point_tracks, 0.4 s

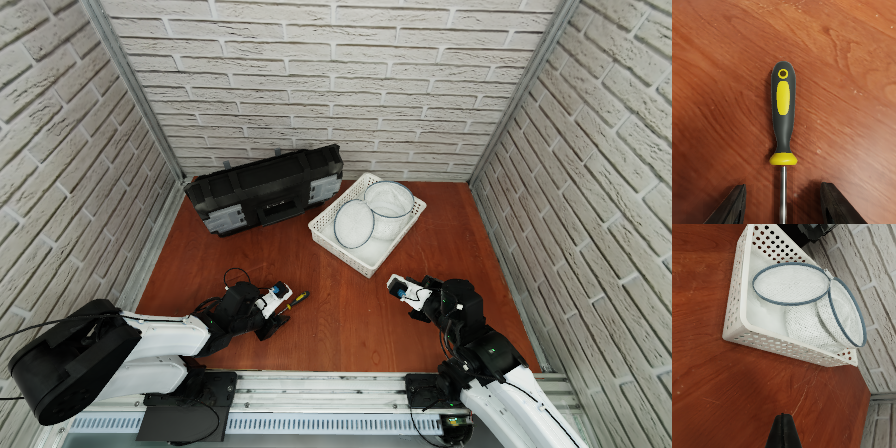R 186 142 727, -32 -37 87, 47 -86 -19, 0. L -156 248 820, 52 9 85, 64 62 -46, 49. Camera 816, 3 -62 -79
0: (441.8, 312.0, 0.622)
1: (408.8, 284.7, 0.729)
2: (413.0, 278.0, 0.725)
10: (246.9, 320.2, 0.718)
11: (287.2, 321.8, 0.804)
12: (273.5, 303.1, 0.836)

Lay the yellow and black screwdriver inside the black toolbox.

0: (441.8, 312.0, 0.622)
1: (408.8, 284.7, 0.729)
2: (413.0, 278.1, 0.725)
10: (247.1, 319.8, 0.718)
11: (282.4, 314.6, 0.816)
12: (278.4, 309.2, 0.825)
